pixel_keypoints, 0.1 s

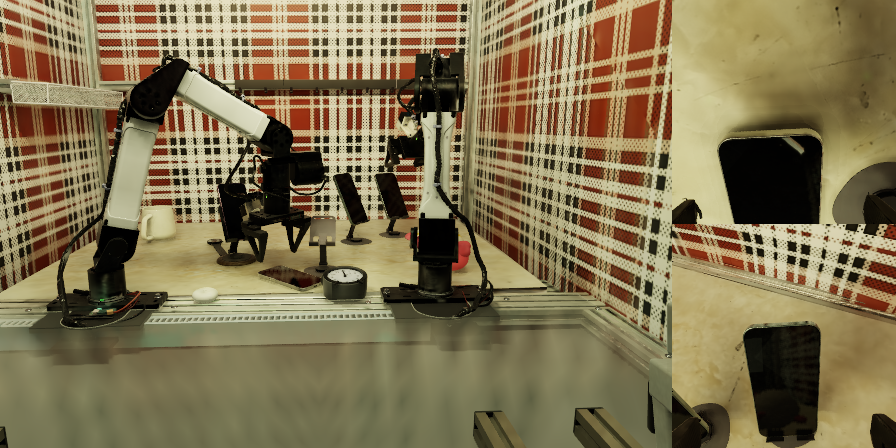R 185 -168 1389, -35 41 84, 91 -6 41, 89. L -127 58 1084, -2 96 27, 69 -18 70, 89. Camera 338, -1 -98 -21

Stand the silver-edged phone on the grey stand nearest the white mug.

R588374500548410499583410501 L439468503461541502420558496
